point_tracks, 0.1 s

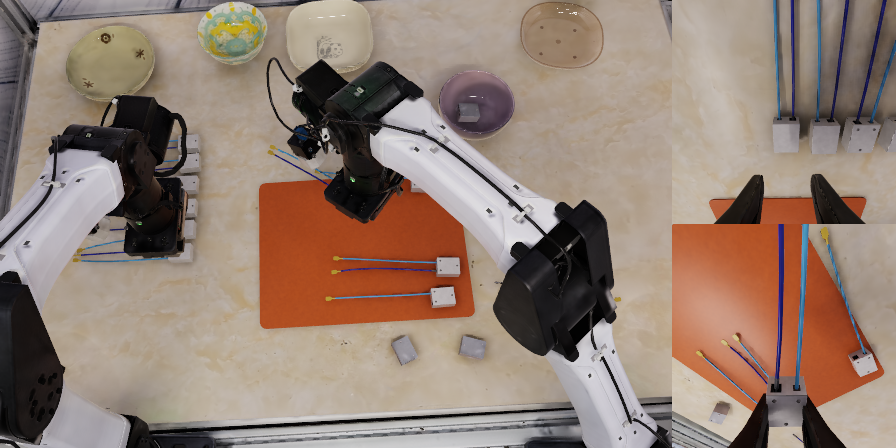R 43 -27 818, 5 37 93, 58 -76 28, 24. L -230 20 842, 4 37 93, -2 -93 37, 33. Camera 853, -4 -37 -93
0: (367.5, 163.2, 0.706)
1: (358.3, 216.7, 0.811)
2: (376.5, 192.3, 0.824)
10: (143.9, 203.9, 0.731)
11: (174.2, 221.1, 0.852)
12: (171.3, 256.1, 0.833)

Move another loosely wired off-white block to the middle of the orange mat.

0: (361.8, 175.4, 0.730)
1: (358.0, 218.5, 0.839)
2: (367.5, 208.6, 0.843)
10: (143.9, 203.9, 0.731)
11: (174.3, 221.2, 0.852)
12: (171.3, 256.0, 0.833)
